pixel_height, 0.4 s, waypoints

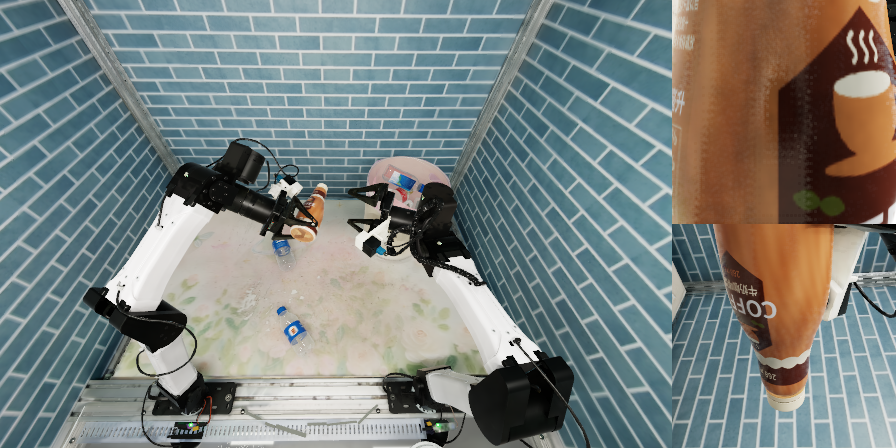R 44 422 399, -93 5 37, -3 -100 7, 94. L -61 425 338, 86 50 -9, 49 -86 -10, 55. Camera 797, 1 77 64, 100 -1 0

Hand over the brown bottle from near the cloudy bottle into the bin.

R317213372506486503501 L307229372500500500480
